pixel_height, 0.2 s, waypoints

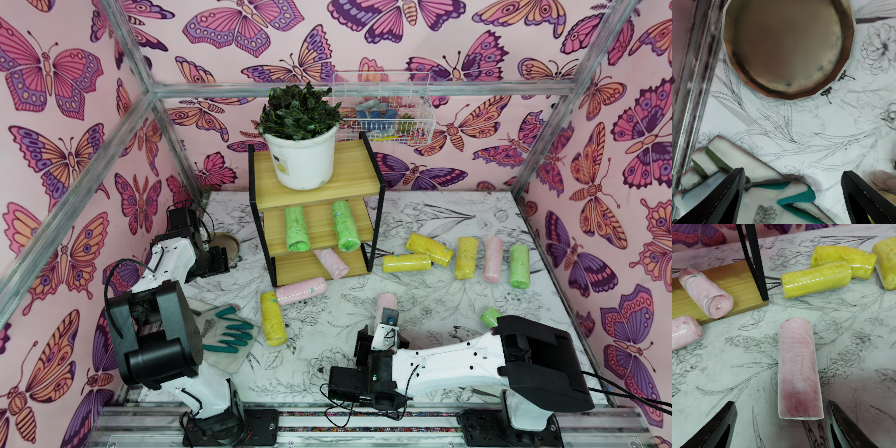R 97 765 309, 11 51 86, 98 7 -17, 65. L -348 760 480, -10 93 34, 95 0 30, 69. Camera 867, -1 77 64, 100 1 0

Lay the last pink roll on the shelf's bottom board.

R388333101503500491501 L209270107500500500501
